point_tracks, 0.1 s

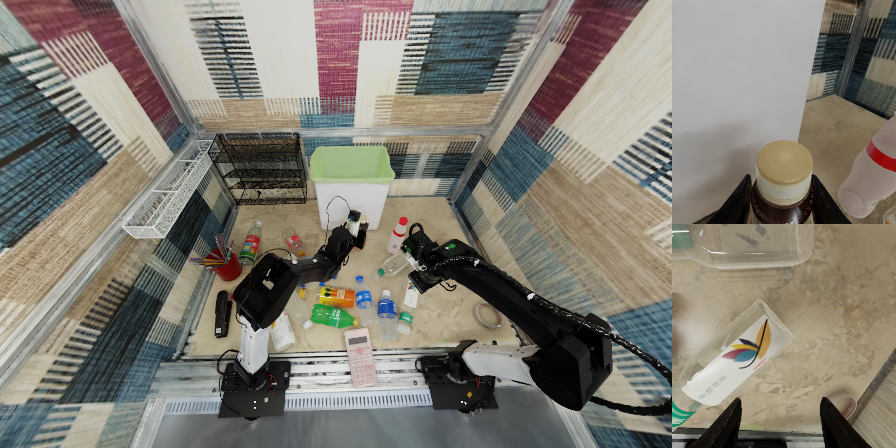R 298 185 696, 23 42 88, 84 -55 4, 57. L 99 2 802, 53 -57 63, 84 38 -38, 41. Camera 795, -1 -62 -78
0: (431.4, 271.4, 0.591)
1: (415.9, 285.7, 0.694)
2: (434.7, 273.0, 0.698)
10: (345.9, 244.1, 0.726)
11: (368.8, 227.5, 0.790)
12: (354.7, 221.5, 0.813)

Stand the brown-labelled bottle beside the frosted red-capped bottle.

0: (431.4, 271.4, 0.591)
1: (415.9, 285.6, 0.694)
2: (434.6, 273.0, 0.697)
10: (345.4, 245.4, 0.741)
11: (368.4, 227.0, 0.794)
12: (356.4, 220.9, 0.814)
